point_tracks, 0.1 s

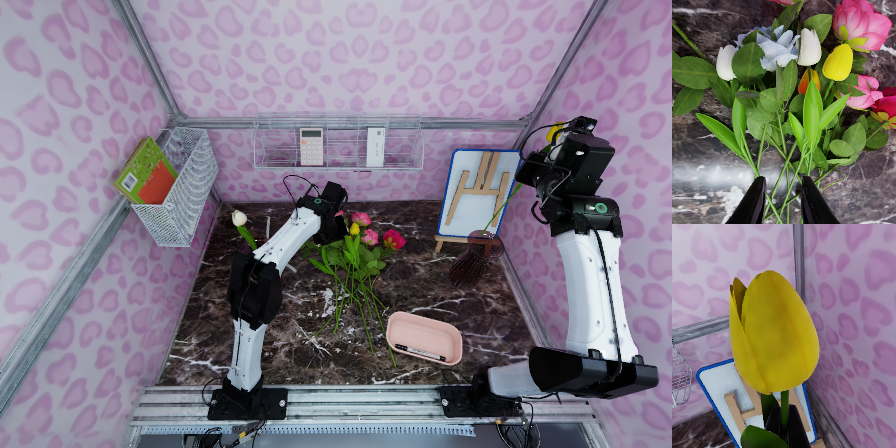R 466 -146 639, 36 -53 77, 91 38 -17, 3. L -7 46 909, 17 34 92, 95 -31 -6, 26. Camera 885, -1 -63 -77
0: (552.3, 182.0, 0.547)
1: (534.8, 158.4, 0.641)
2: (545.2, 161.8, 0.637)
10: (326.4, 225.9, 0.798)
11: (340.7, 236.0, 0.908)
12: (327.2, 240.4, 0.911)

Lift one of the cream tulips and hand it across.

0: (558.4, 179.4, 0.547)
1: (550.1, 158.0, 0.636)
2: (559.2, 161.8, 0.631)
10: (323.3, 227.2, 0.835)
11: (333.7, 245.3, 0.936)
12: (320.8, 250.6, 0.928)
